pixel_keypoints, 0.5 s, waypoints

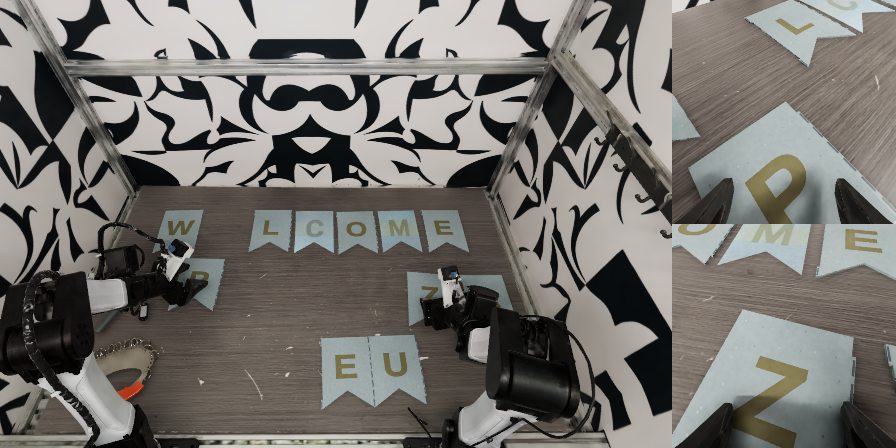R 260 191 965, -18 -22 96, 98 -16 15, 77. L -371 135 985, 52 -8 85, 76 51 -41, 76. Camera 882, 1 -63 -78

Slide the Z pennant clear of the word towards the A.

R627640483583614482621601486 L315592500371594498346561502
